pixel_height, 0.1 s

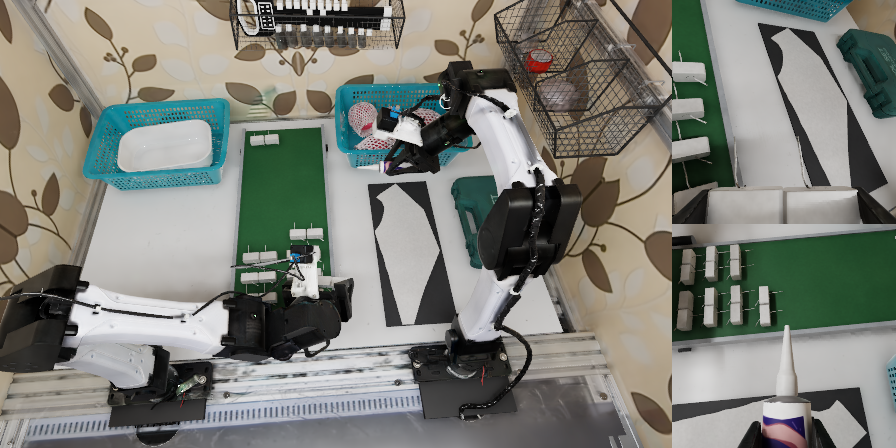R 109 606 509, -67 74 2, 3 1 100, 25. L -13 698 293, 41 53 74, 89 -39 -22, 76. Camera 851, 0 85 52, 100 0 0

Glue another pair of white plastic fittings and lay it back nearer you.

R391166243499500501475 L313310097482470526484
